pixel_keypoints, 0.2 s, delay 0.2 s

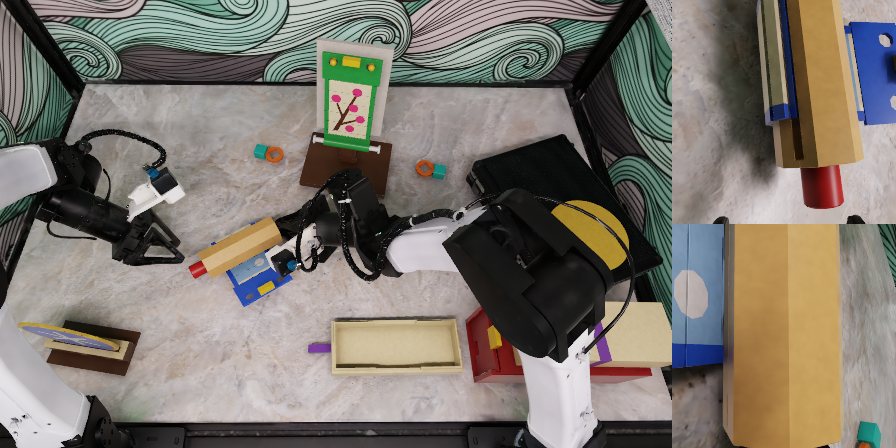R -93 6 757, -82 -1 58, -30 -84 -45, 24. L -271 42 705, 70 42 58, 42 42 -80, 54. Camera 708, 1 -47 -88

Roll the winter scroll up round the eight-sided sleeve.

R504506498451510491448497506 L266498495341562482337533493
